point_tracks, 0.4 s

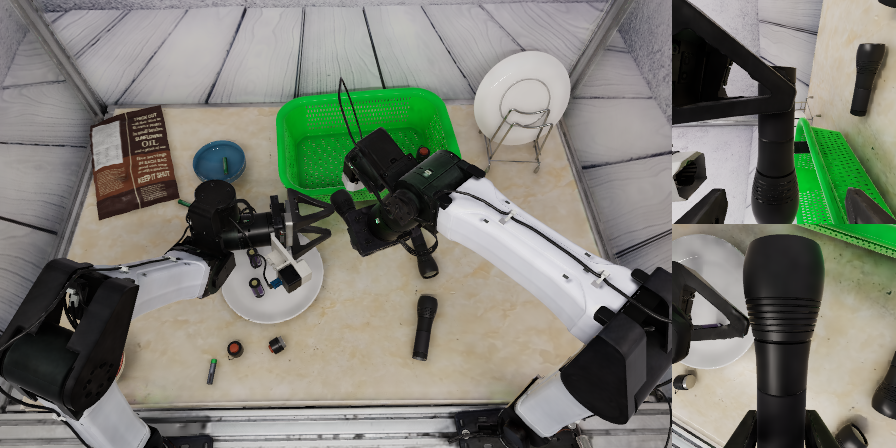R 47 24 711, -28 29 92, 89 -29 36, 27. L -20 -3 731, 98 -12 18, -9 54 83, 68. Camera 800, -1 -49 -87
0: (393.1, 216.5, 0.601)
1: (352.1, 242.7, 0.702)
2: (376.3, 234.4, 0.719)
10: (253.7, 230.4, 0.709)
11: (322.8, 235.5, 0.767)
12: (326.4, 207.5, 0.694)

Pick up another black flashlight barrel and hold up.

0: (393.1, 216.5, 0.601)
1: (359.1, 240.3, 0.707)
2: (369.5, 236.7, 0.714)
10: (251.8, 228.7, 0.700)
11: (322.3, 233.0, 0.758)
12: (325.2, 206.1, 0.682)
